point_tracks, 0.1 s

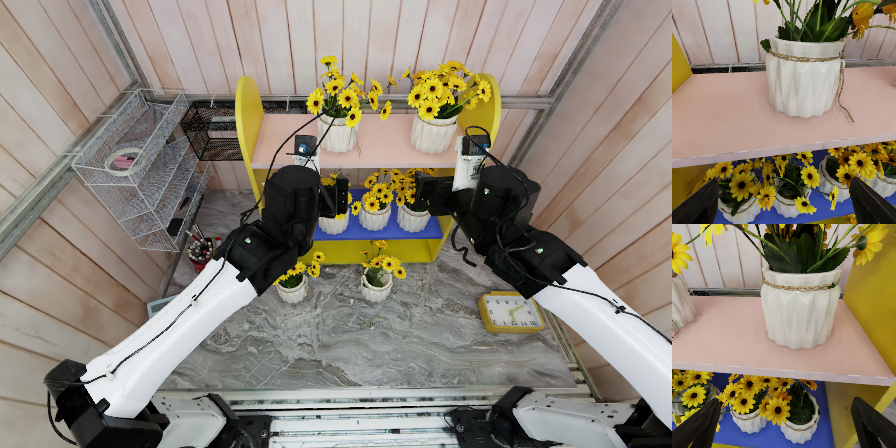R 212 -98 579, -12 -64 76, 99 -8 10, 94. L -38 -95 578, 14 -62 77, 99 10 -11, 93. Camera 802, 0 -64 -77
0: (470.3, 211.2, 0.488)
1: (414.2, 176.6, 0.573)
2: (468.9, 173.2, 0.584)
10: (302.8, 212.0, 0.486)
11: (344.9, 178.7, 0.572)
12: (289.2, 174.2, 0.584)

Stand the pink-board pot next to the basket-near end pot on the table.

0: (486.2, 182.8, 0.465)
1: (423.0, 156.3, 0.555)
2: (479.2, 150.6, 0.566)
10: (304.3, 182.4, 0.463)
11: (352.6, 157.9, 0.549)
12: (295.0, 149.2, 0.565)
